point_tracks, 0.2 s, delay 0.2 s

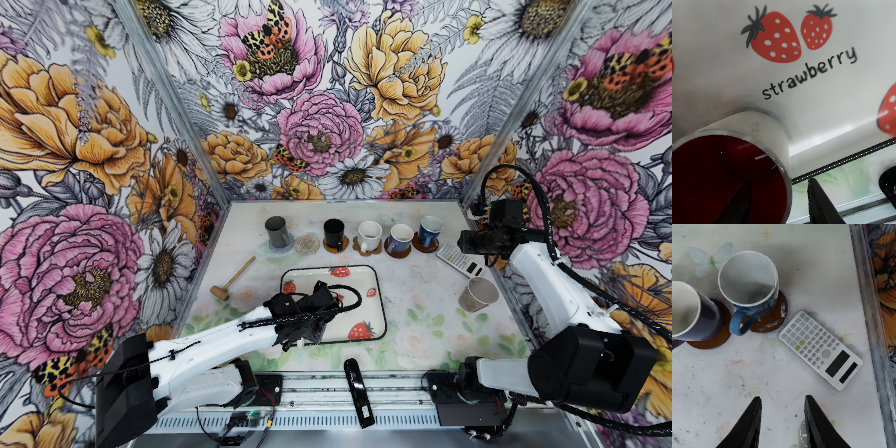R 410 62 733, 3 11 99, 100 6 -4, 32. L -72 295 678, 8 42 91, 93 29 -22, 39. Camera 794, 0 -65 -76
0: (489.0, 242.1, 0.614)
1: (457.0, 243.0, 0.734)
2: (473.9, 244.0, 0.732)
10: (303.0, 323.3, 0.570)
11: (320.8, 328.3, 0.672)
12: (302.5, 320.6, 0.685)

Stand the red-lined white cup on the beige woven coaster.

0: (489.0, 242.1, 0.613)
1: (457.0, 242.9, 0.734)
2: (473.9, 243.9, 0.732)
10: (303.8, 323.0, 0.577)
11: (322.4, 327.7, 0.679)
12: (304.2, 320.0, 0.693)
